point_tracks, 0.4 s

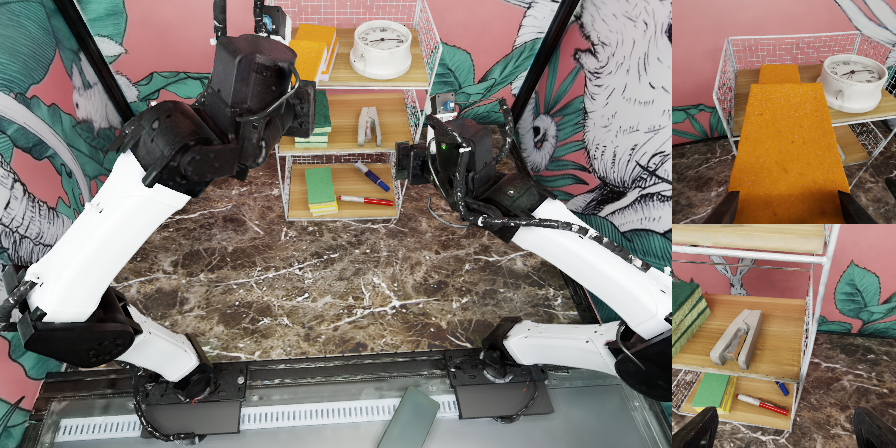R 159 -147 710, -16 -56 81, 99 -14 10, 87. L -67 -195 557, 17 -59 79, 98 14 -11, 54. Camera 838, 0 -57 -82
0: (447.9, 174.0, 0.612)
1: (393.9, 147.7, 0.704)
2: (449.9, 141.0, 0.715)
10: (263.4, 120.6, 0.462)
11: (314.8, 91.9, 0.553)
12: (265.4, 86.7, 0.561)

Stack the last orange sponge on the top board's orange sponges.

0: (451.0, 176.0, 0.609)
1: (394.6, 149.3, 0.699)
2: (450.8, 141.6, 0.712)
10: (259.4, 121.6, 0.460)
11: (296.2, 92.0, 0.554)
12: (273.9, 89.5, 0.557)
